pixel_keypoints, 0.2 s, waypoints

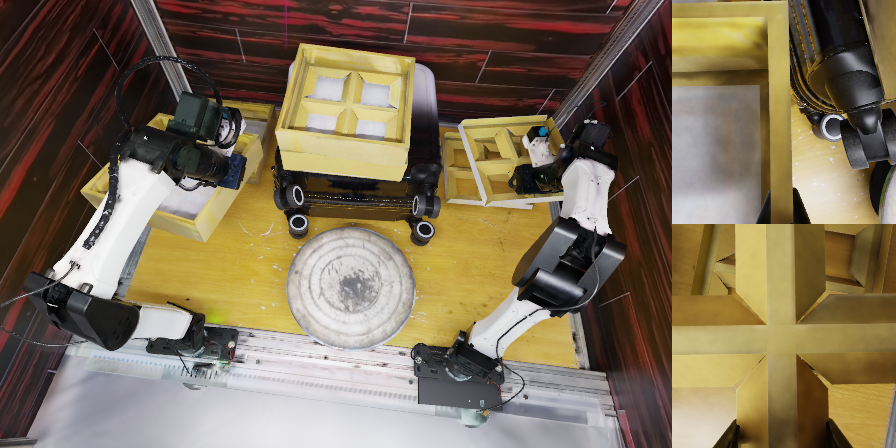R 449 -100 900, -7 0 100, 100 -6 7, 46. L -207 -106 780, 21 1 98, 95 25 -20, 8. Camera 914, 1 -46 -89

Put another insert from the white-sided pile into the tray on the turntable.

R722433477676441479699439480 L363425434402427443393421441
